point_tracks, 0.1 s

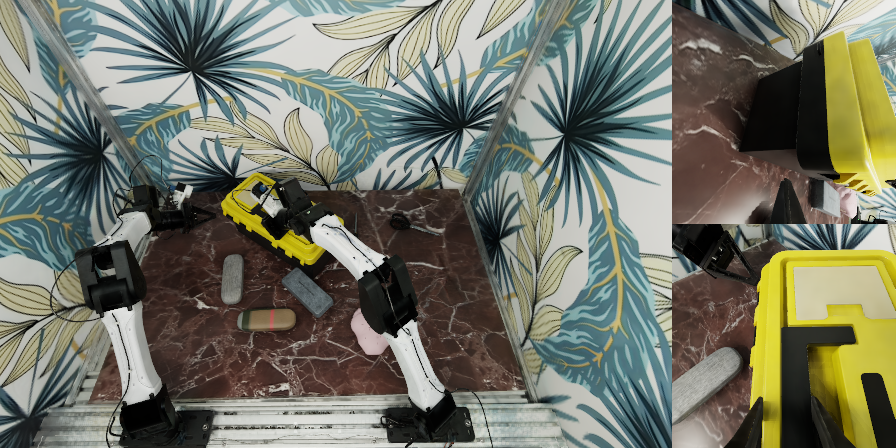R -192 -10 940, -64 3 77, 58 -65 50, 33. L -389 -24 1035, 81 -11 58, 52 -33 -79, 0. Camera 925, 0 -60 -80
0: (291.0, 218.7, 0.847)
1: (262.1, 226.5, 0.926)
2: (274.9, 214.4, 0.953)
10: (169.6, 220.2, 0.966)
11: (212.5, 215.1, 1.027)
12: (211.1, 217.3, 1.043)

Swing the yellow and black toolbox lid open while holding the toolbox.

0: (290.0, 218.2, 0.849)
1: (265.6, 220.0, 0.939)
2: (277.3, 211.8, 0.958)
10: (171.0, 226.5, 0.987)
11: (212.7, 216.9, 1.033)
12: (212.6, 219.7, 1.050)
